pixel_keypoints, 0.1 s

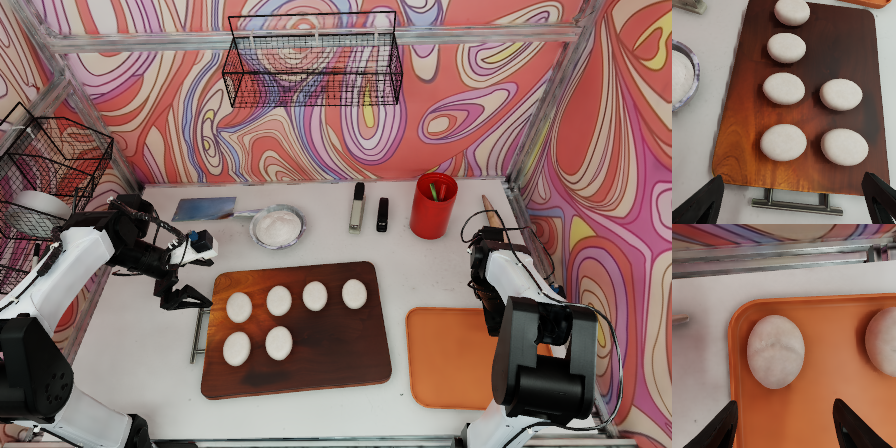R 366 205 832, 48 61 63, -9 75 -65, 71. L -267 119 797, 66 42 62, 17 72 -67, 98. Camera 854, -4 -63 -78

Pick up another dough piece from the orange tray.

R662600508674615501680669508 L315555500369626497372551502
